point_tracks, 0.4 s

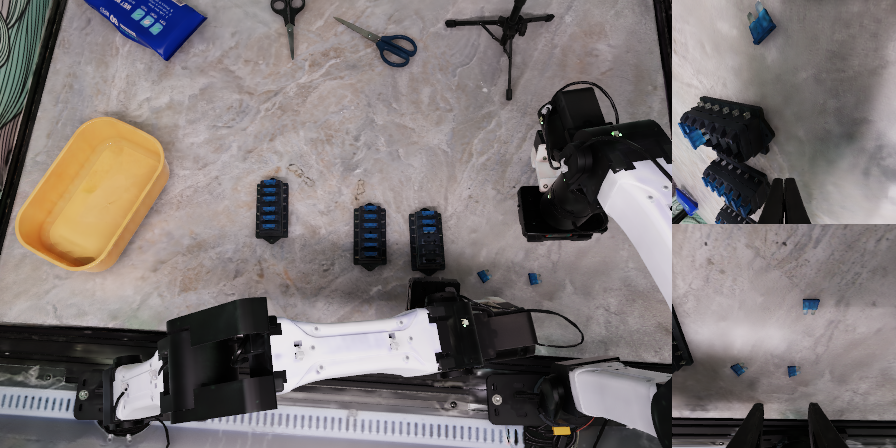R 290 8 765, 7 32 95, 100 -3 -6, 30. L 131 103 806, 2 -23 97, -4 97 23, 0. Camera 845, -3 -31 -95
0: (571.6, 198.7, 0.651)
1: (524.3, 230.3, 0.766)
2: (560.4, 229.3, 0.763)
10: (437.5, 326.9, 0.690)
11: (424.0, 299.8, 0.809)
12: (425.0, 287.0, 0.804)

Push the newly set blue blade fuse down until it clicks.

0: (571.6, 198.9, 0.651)
1: (524.5, 230.3, 0.766)
2: (560.1, 229.3, 0.763)
10: (442.3, 319.1, 0.698)
11: (428.4, 287.0, 0.815)
12: (429.0, 274.7, 0.809)
